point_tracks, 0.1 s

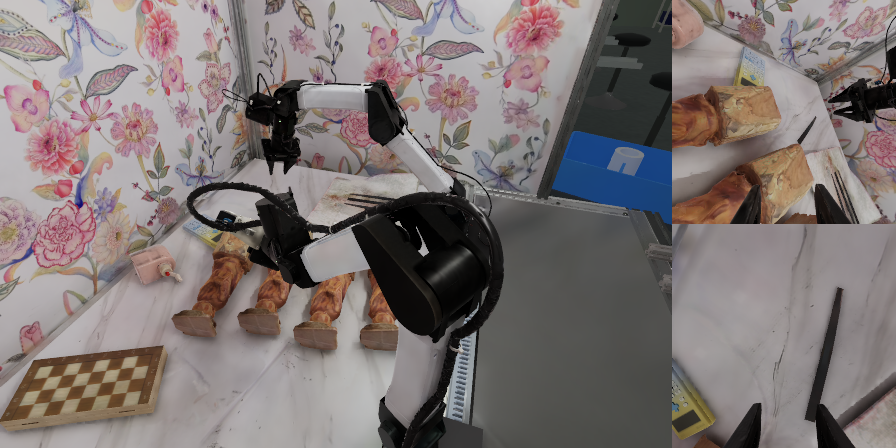R -170 -159 1151, -20 66 72, 94 -7 33, 39. L -151 17 817, -43 -19 88, 42 -91 0, 38. Camera 675, -1 -80 -59
0: (282.2, 136.2, 1.064)
1: (268.0, 170.1, 1.141)
2: (288.0, 169.7, 1.160)
10: (280.7, 246.2, 0.711)
11: (269.3, 219.4, 0.817)
12: (257.4, 244.9, 0.817)

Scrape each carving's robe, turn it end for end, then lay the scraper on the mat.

0: (284.5, 141.9, 1.081)
1: (277.0, 176.8, 1.163)
2: (296.4, 174.9, 1.172)
10: (288.0, 229.3, 0.707)
11: (281.9, 202.2, 0.815)
12: (272.2, 228.1, 0.821)
